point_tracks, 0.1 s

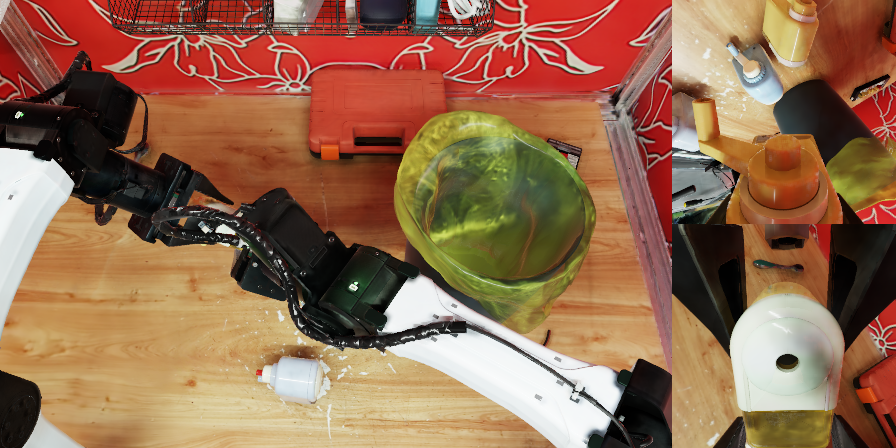R -110 16 666, -53 -23 81, 40 -92 0, 47. L -158 -6 674, 66 32 67, 43 -90 1, 46. Camera 838, -2 -47 -89
0: (294.5, 263.7, 0.568)
1: (240.1, 260.2, 0.666)
2: (261.1, 212.4, 0.666)
10: (127.9, 184.8, 0.593)
11: (225.1, 196.3, 0.675)
12: (203.2, 242.4, 0.674)

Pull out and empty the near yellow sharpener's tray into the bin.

0: (311.8, 274.3, 0.544)
1: (259.9, 252.6, 0.642)
2: (267.3, 235.7, 0.642)
10: (128.4, 184.9, 0.593)
11: (218.1, 212.3, 0.674)
12: (211.4, 226.6, 0.674)
